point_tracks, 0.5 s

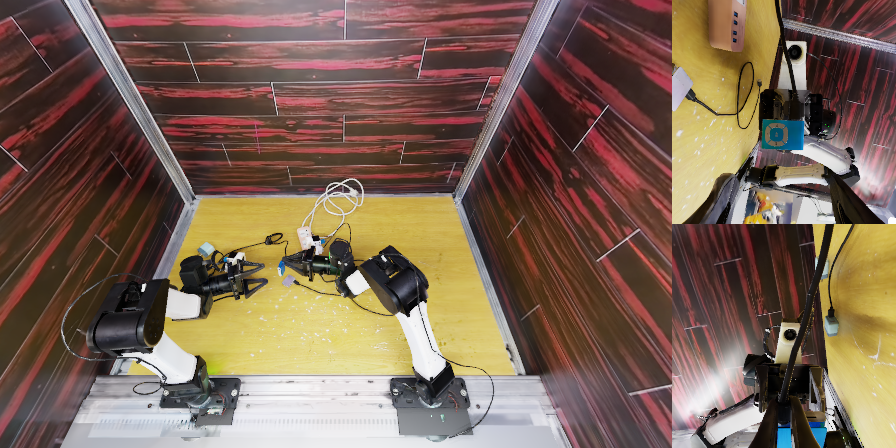R -154 115 886, -99 -10 11, -1 76 65, 10. L -223 152 854, 94 -19 28, 2 -79 -62, 66. Camera 891, -1 -63 -78
0: (324.6, 265.2, 0.873)
1: (286.2, 257.5, 0.876)
2: (287.2, 264.1, 0.896)
10: (219.7, 284.8, 0.821)
11: (259.7, 264.6, 0.828)
12: (263.8, 284.1, 0.881)

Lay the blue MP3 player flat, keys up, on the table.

0: (324.6, 265.2, 0.874)
1: (286.3, 258.7, 0.880)
2: (287.0, 263.0, 0.893)
10: (230.5, 281.2, 0.834)
11: (269.9, 262.0, 0.841)
12: (273.1, 280.0, 0.892)
